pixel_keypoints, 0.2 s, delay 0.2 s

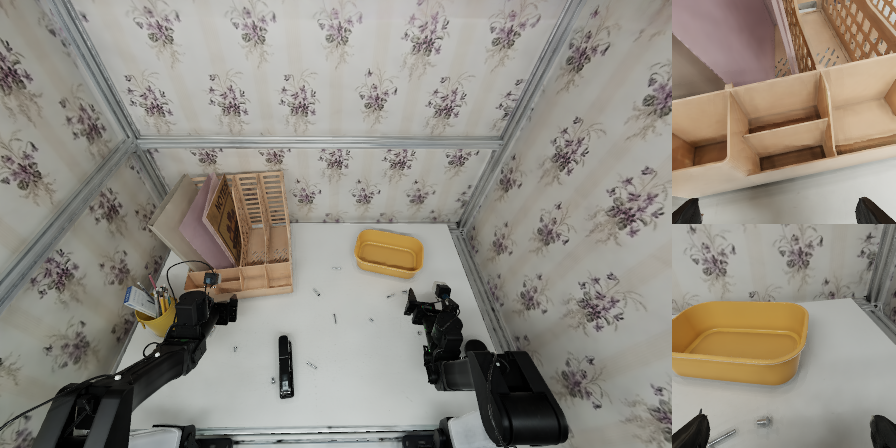R 268 207 857, 6 -58 81, 99 11 1, 88. L -346 216 857, -7 -26 96, 99 11 10, 83. Camera 883, 2 -68 -73

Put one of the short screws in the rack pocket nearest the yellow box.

L372650466404636472371633478
